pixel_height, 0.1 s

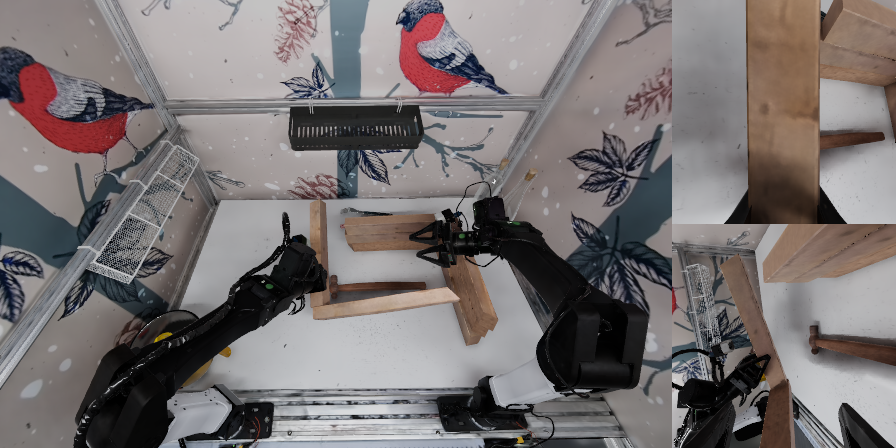R 219 583 410, -86 45 24, 44 89 -10, 75. L -52 654 364, 35 73 59, 92 -40 -4, 34. Camera 798, 0 77 64, 100 1 0

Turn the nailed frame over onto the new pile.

R427239247483517508501 L328259189523510473466
